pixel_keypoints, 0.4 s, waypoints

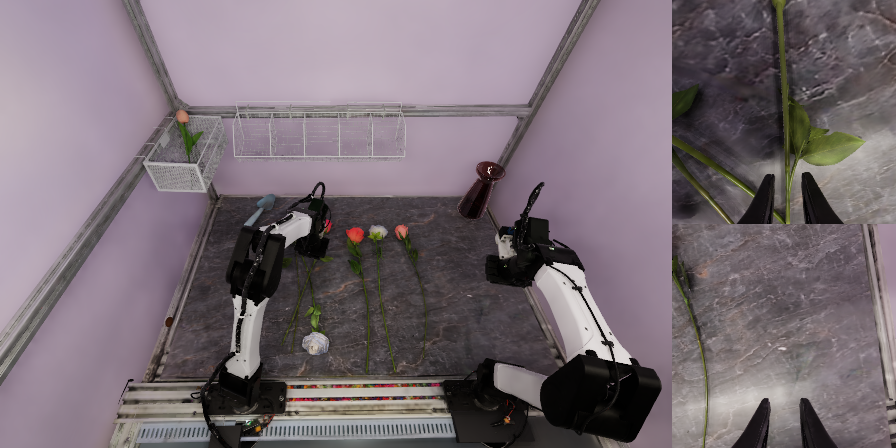R 436 140 801, 7 30 95, 99 13 -11, 24. L -74 109 1009, 4 51 86, 96 21 -17, 20. Camera 866, 1 -66 -75

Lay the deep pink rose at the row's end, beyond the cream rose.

R679566499646574500667577499 L475530517482557513474554511
